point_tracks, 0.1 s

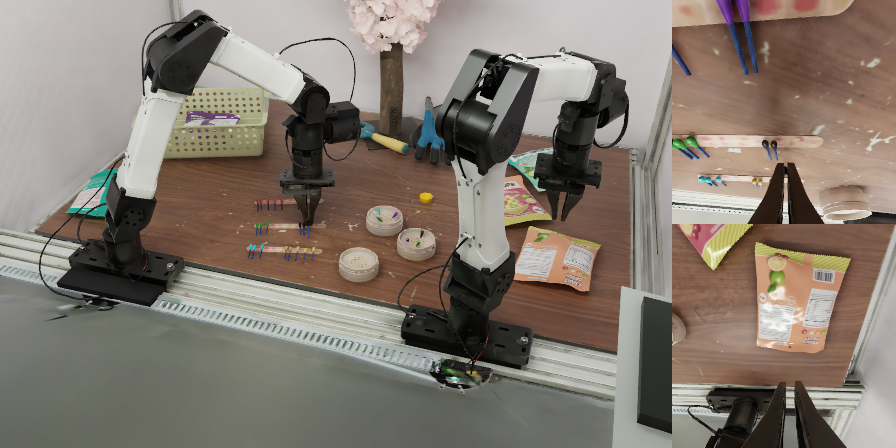R 373 -20 1261, 1 81 59, 95 17 -25, 11. L -53 -11 1447, 1 92 40, 100 -1 0, 4. Camera 828, 0 -83 -56
0: (572.1, 149.9, 1.190)
1: (550.1, 210.6, 1.265)
2: (569.2, 213.7, 1.257)
10: (307.0, 158.4, 1.400)
11: (314.9, 218.0, 1.447)
12: (302.2, 218.2, 1.447)

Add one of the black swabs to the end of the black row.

0: (571.9, 149.8, 1.190)
1: (549.9, 210.5, 1.265)
2: (569.1, 213.6, 1.257)
10: (309.5, 160.7, 1.409)
11: (316.9, 218.1, 1.463)
12: (305.2, 218.3, 1.463)
